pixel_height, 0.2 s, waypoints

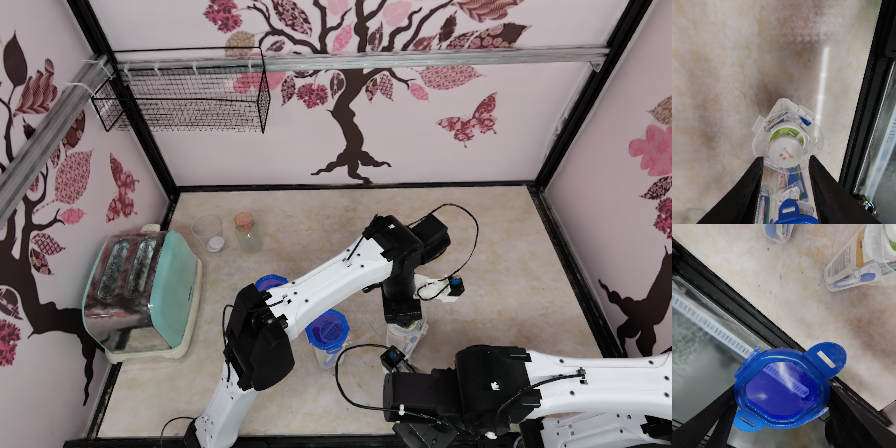R 132 693 159, -10 99 12, 75 0 66, 86. L 118 715 361, 18 98 -1, 3 -1 -100, 47. Camera 882, -2 77 64, 100 2 0

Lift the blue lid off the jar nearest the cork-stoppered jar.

R427418189500500500489 L404311167501501499499
